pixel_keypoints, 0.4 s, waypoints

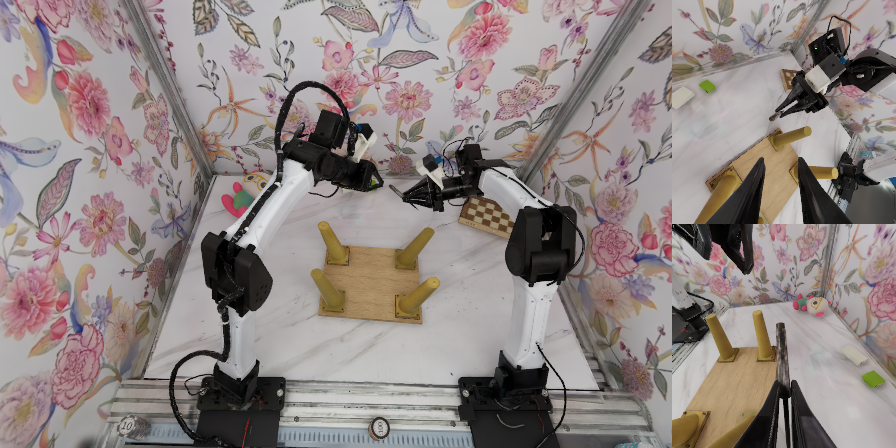R 195 -74 886, -94 17 29, 8 -73 68, 12. L 91 -102 785, 72 14 68, 65 20 -73, 34. Camera 858, -1 -61 -79

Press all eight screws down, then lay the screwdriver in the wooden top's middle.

R610443472564459463563451453 L502419500545438504530435497
